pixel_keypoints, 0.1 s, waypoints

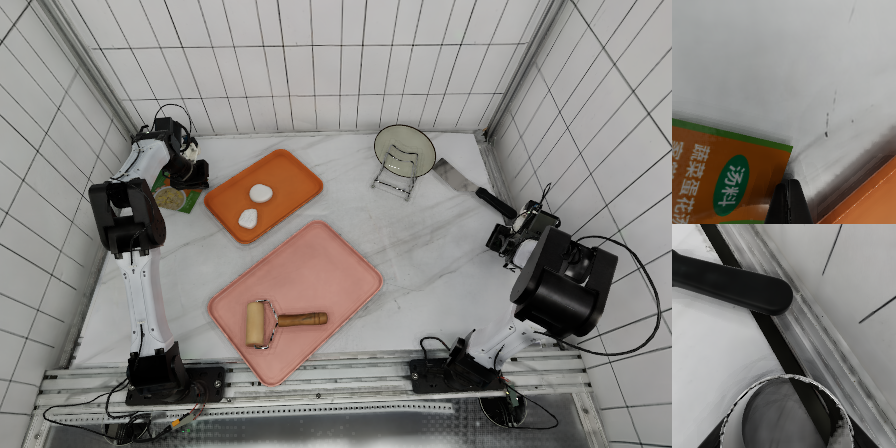R 464 44 939, 29 -11 95, 89 40 -23, 67. L -389 -115 1036, 17 27 95, 98 -17 -13, 0. Camera 847, 1 -52 -86

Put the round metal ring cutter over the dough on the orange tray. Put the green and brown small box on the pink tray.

R681536499658517498686533501 L337416501367441500357444501
